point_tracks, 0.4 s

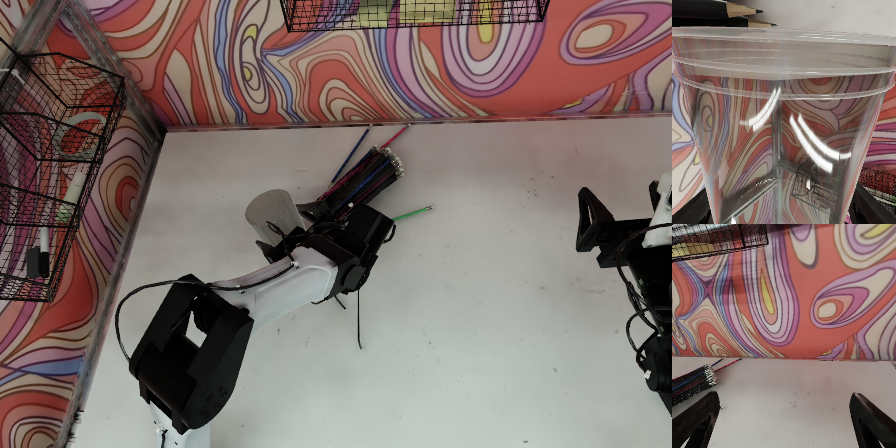R 372 -38 656, -9 -83 55, 100 -8 5, 89. L -94 5 874, -66 -37 65, -68 67 -30, 86. Camera 846, -13 -50 -86
0: (662.4, 276.2, 0.590)
1: (580.4, 197.9, 0.653)
2: (661.4, 191.5, 0.658)
10: (326.9, 255.2, 0.796)
11: (260.0, 247.6, 0.858)
12: (303.3, 206.6, 0.890)

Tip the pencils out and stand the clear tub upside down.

0: (662.4, 276.2, 0.589)
1: (580.4, 197.9, 0.653)
2: (661.5, 191.4, 0.658)
10: (298.0, 276.5, 0.777)
11: (233.6, 266.8, 0.839)
12: (272.6, 227.6, 0.868)
